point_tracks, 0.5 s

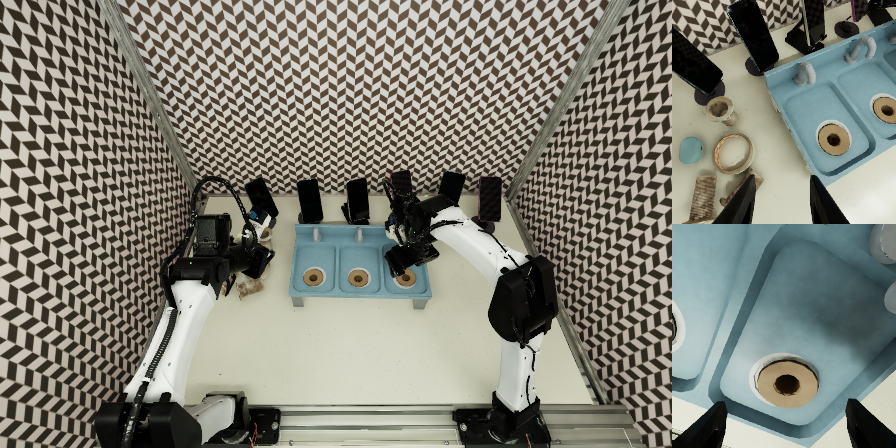R 191 117 890, -6 60 80, 88 -34 32, 79. L -174 66 797, 37 -8 93, 88 37 -31, 36. Camera 892, -1 -63 -78
0: (418.0, 242.8, 0.794)
1: (391.4, 274.4, 0.874)
2: (421.3, 260.3, 0.906)
10: (231.9, 260.2, 0.686)
11: (274.0, 255.9, 0.789)
12: (255.2, 246.8, 0.806)

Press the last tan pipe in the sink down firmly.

0: (414.2, 244.8, 0.801)
1: (391.3, 278.7, 0.878)
2: (421.6, 263.9, 0.907)
10: (227.1, 261.8, 0.691)
11: (270.2, 256.8, 0.792)
12: (252.0, 247.6, 0.810)
